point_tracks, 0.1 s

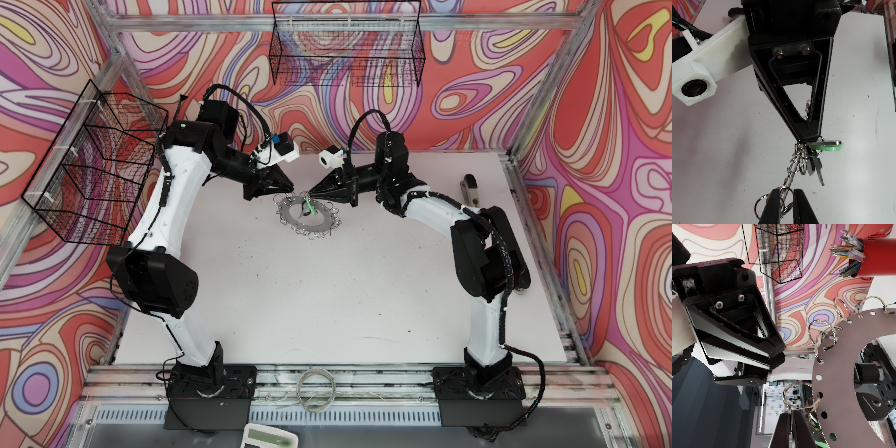R -45 -68 819, -95 28 -16, 3 58 81, 2. L -105 -81 810, 76 28 59, 15 81 -57, 7. Camera 937, -2 -56 -83
0: (366.8, 178.5, 0.838)
1: (314.9, 189.5, 0.810)
2: (315.7, 195.9, 0.828)
10: (236.4, 165.8, 0.739)
11: (287.7, 191.2, 0.802)
12: (286.8, 181.7, 0.818)

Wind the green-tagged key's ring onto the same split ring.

0: (366.8, 178.4, 0.838)
1: (314.9, 189.6, 0.811)
2: (315.6, 195.6, 0.828)
10: (236.6, 165.8, 0.739)
11: (287.9, 191.3, 0.802)
12: (287.0, 181.6, 0.818)
